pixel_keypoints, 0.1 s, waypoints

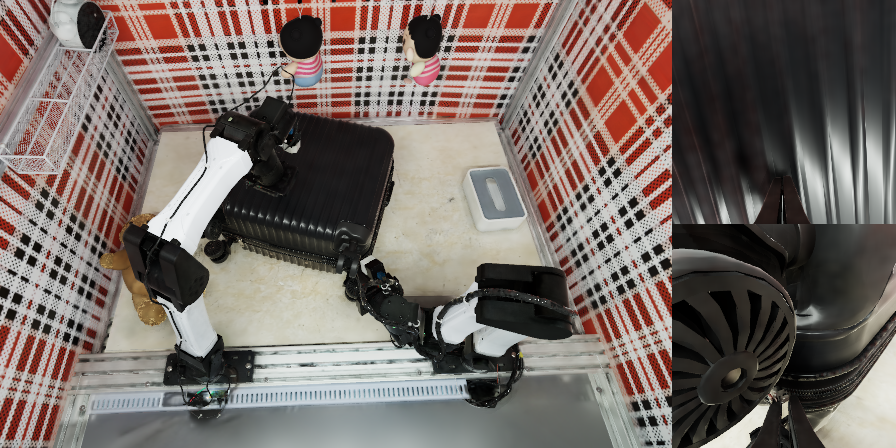R 53 109 894, -50 -62 60, 86 -44 25, 8. L -127 -78 855, 8 29 95, 91 37 -19, 0. Camera 930, -1 -50 -86

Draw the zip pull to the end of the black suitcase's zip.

R541632499517566499525563496 L432426522447469514439465514
